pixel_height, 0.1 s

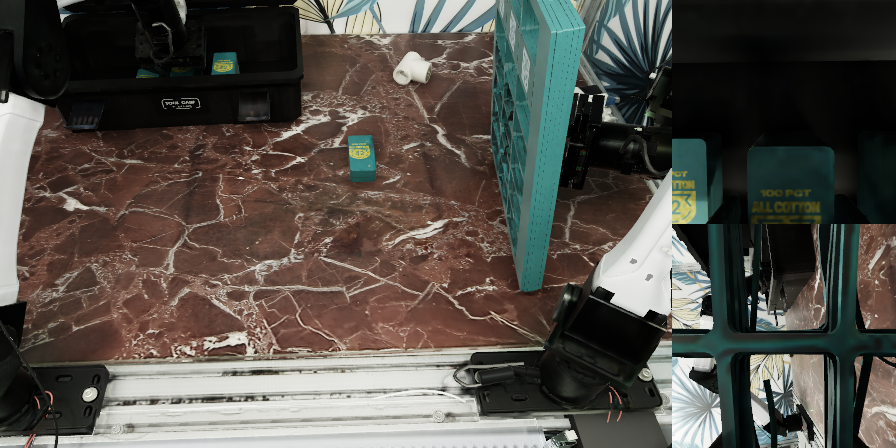R 237 426 487, -91 17 39, 15 98 -9, 50. L -262 512 748, -4 92 39, 100 1 8, 55. Camera 563, 1 78 62, 100 -1 0

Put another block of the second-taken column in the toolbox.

R518147123509490485457 L170033133513499500501
